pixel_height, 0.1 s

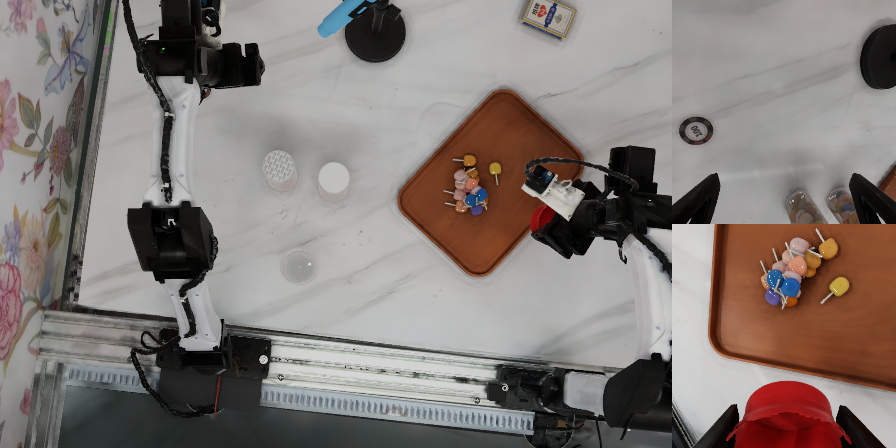R 368 1206 121, -38 92 9, 57 16 81, 68. L -157 1193 370, 32 92 24, 94 -33 1, 93. Camera 1333, 1 100 9, 100 -1 0

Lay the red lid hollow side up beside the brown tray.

R570217121499509485458 L218078109484501518500
